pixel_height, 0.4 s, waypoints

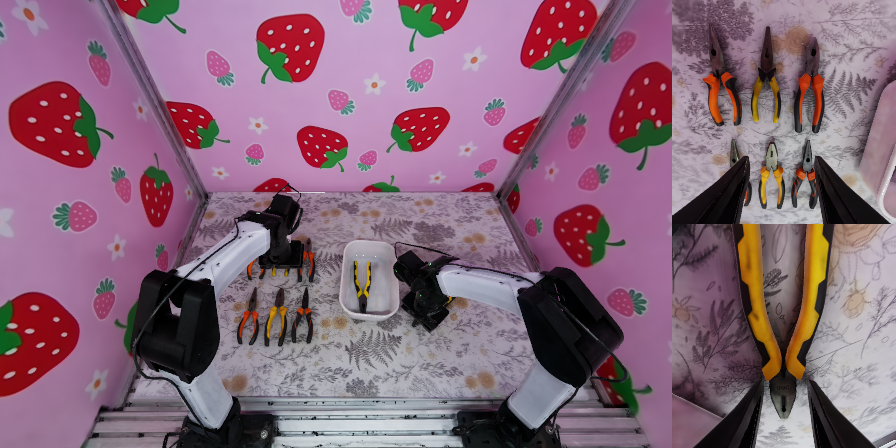R 230 782 305, 11 99 3, 64 -5 -76, 49. L -145 684 425, -1 97 24, 100 1 0, 65. Camera 797, 0 77 64, 100 1 0

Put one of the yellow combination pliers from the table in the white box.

R421318009502499500501 L285262120502500499501
